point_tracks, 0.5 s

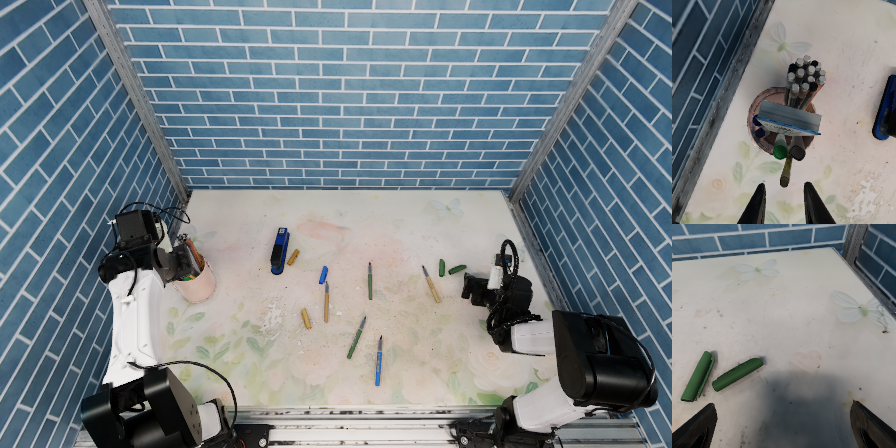R 409 150 958, 10 -38 92, 99 11 -7, 92. L -367 97 800, -16 12 98, 93 -30 19, 26. Camera 888, 1 -64 -77
0: (499.3, 304.9, 0.848)
1: (464.4, 276.3, 0.962)
2: (506.0, 281.4, 0.954)
10: (158.2, 266.5, 0.682)
11: (186.1, 263.3, 0.804)
12: (165.6, 269.8, 0.796)

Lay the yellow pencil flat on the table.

10: (162.9, 268.4, 0.703)
11: (189.3, 264.4, 0.825)
12: (169.9, 270.6, 0.816)
